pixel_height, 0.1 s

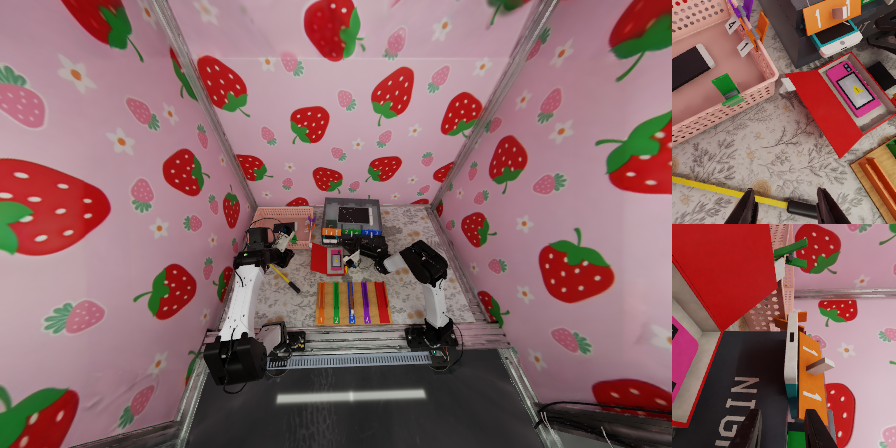R 42 795 526, -89 10 44, -7 -99 9, 31. L -199 685 404, 30 77 56, 88 0 -48, 40. Camera 893, 0 77 63, 100 0 0

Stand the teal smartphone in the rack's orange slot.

R342243099503498503501 L288253208500500500501
